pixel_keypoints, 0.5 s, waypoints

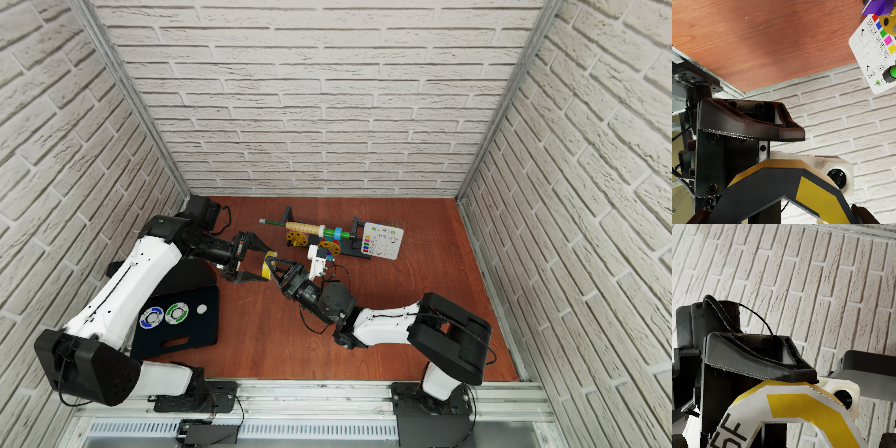R -152 104 689, -80 -57 19, -8 41 91, 93. L -172 100 691, 83 35 45, 13 -89 44, 66. Camera 881, 0 -63 -78

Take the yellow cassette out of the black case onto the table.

R476609500436555514440570486 L381539500434539498426585502
